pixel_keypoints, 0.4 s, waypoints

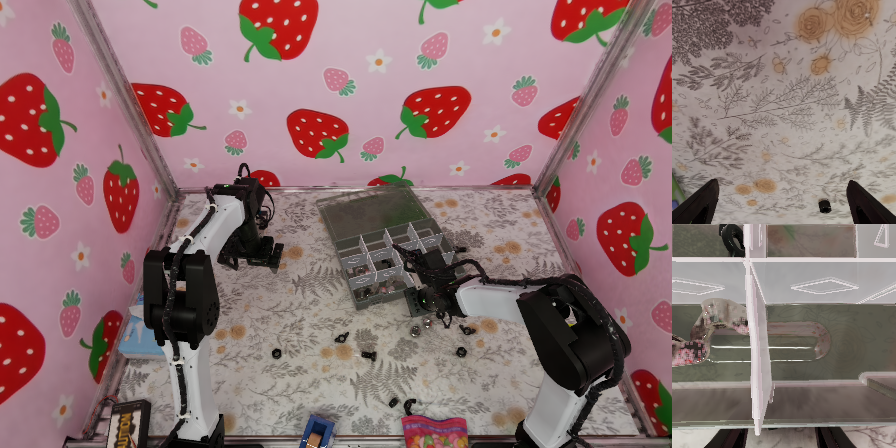R 208 188 982, -9 21 97, 96 -24 14, 49. L -196 105 952, 2 64 77, 99 8 -9, 95. Camera 900, -2 -64 -77

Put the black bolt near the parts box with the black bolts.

R599610501571616502594606501 L411519500444567500396561500
